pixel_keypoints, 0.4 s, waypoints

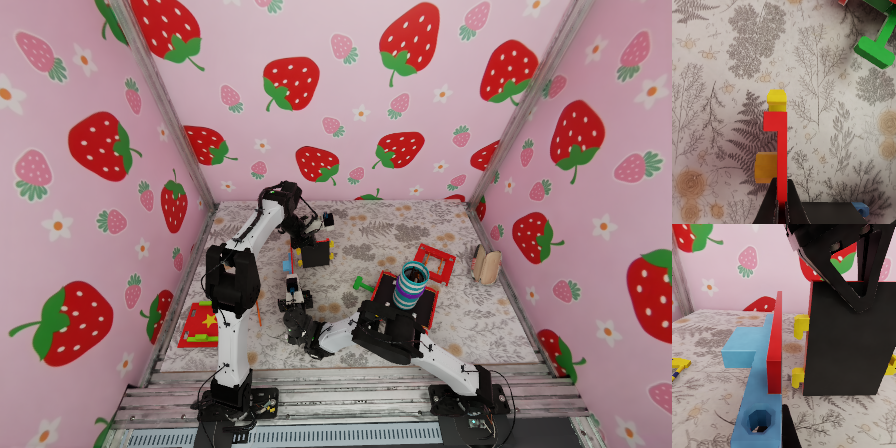R -134 182 880, -16 -73 67, 99 -11 12, 5. L -75 67 905, 46 53 71, 16 73 -66, 5. Camera 863, 1 -67 -74

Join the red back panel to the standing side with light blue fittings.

R461637500457585501462583499 L455504500476535503475529496
